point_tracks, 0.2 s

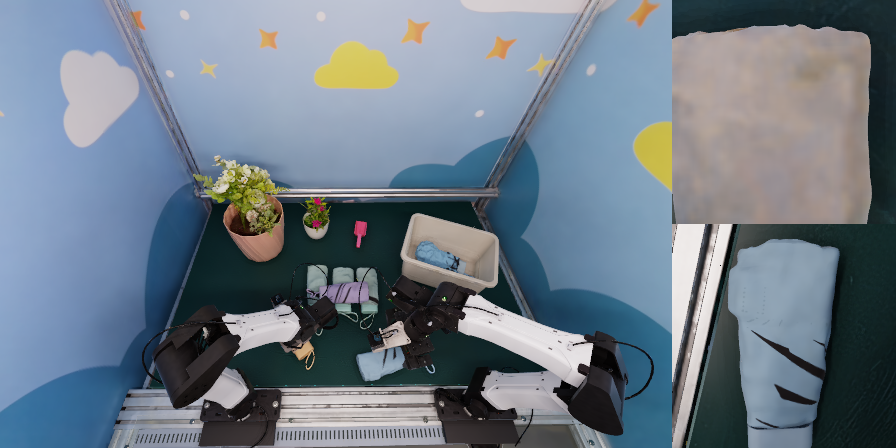R 163 312 742, -24 67 70, -26 -74 62, 92. L -132 327 869, -26 35 90, 80 -45 40, 50. Camera 898, 1 -65 -76
0: (419.8, 324.9, 0.658)
1: (408.1, 367.4, 0.708)
2: (390.7, 323.9, 0.777)
10: (297.8, 331.4, 0.761)
11: (302.2, 325.3, 0.883)
12: (282.3, 339.2, 0.855)

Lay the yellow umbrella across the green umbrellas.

0: (413.5, 328.7, 0.683)
1: (400.3, 368.3, 0.735)
2: (384.7, 325.2, 0.802)
10: (294.5, 326.1, 0.727)
11: (294.6, 326.0, 0.840)
12: (285.5, 329.8, 0.830)
